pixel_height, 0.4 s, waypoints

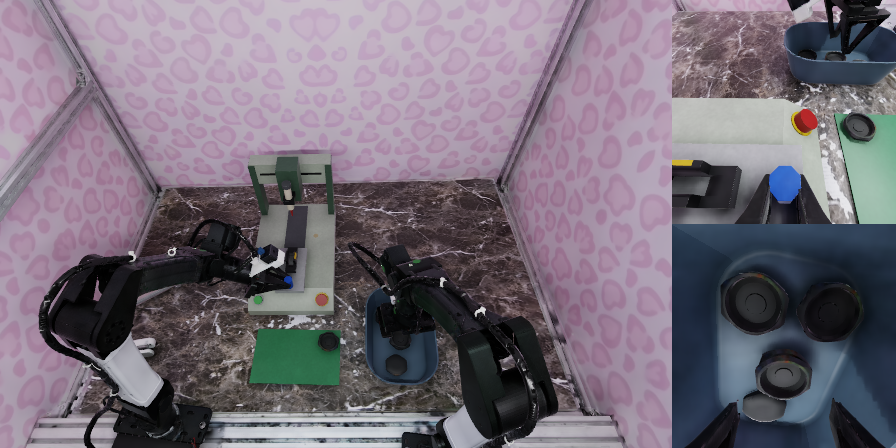R 125 834 345, 1 100 -1, 99 0 14, 63. L -152 802 460, 88 48 -1, -1 -1 -100, 19. Camera 898, -3 78 62, 100 3 0

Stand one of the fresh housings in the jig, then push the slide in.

R401335039498499499501 L286283097499501499494
